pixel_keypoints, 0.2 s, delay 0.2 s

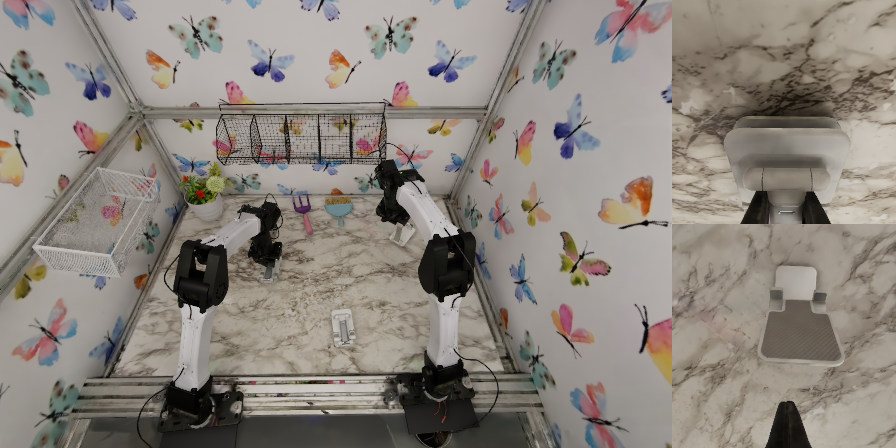R 195 -13 928, 20 37 91, 82 45 -36, 0. L -230 136 980, -1 65 76, 100 6 -4, 21. Camera 875, 0 -64 -77

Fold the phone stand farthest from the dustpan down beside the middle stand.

R562463491561483493566487493 L428532505438565501430564500
